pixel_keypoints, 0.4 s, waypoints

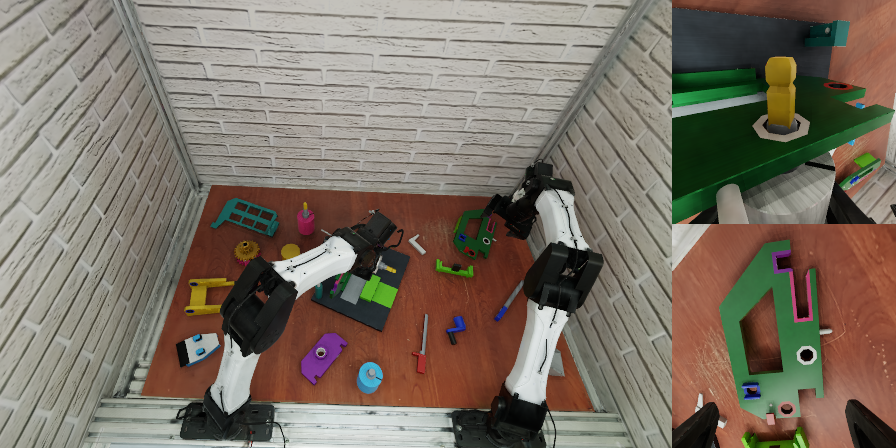R 488 -1 1025, -13 32 94, 79 60 -9, 91. L 86 99 931, 18 19 97, 38 -92 10, 53. Camera 905, 4 -61 -79

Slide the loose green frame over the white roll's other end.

R676478471636483476662532456 L527547500535538500527569501
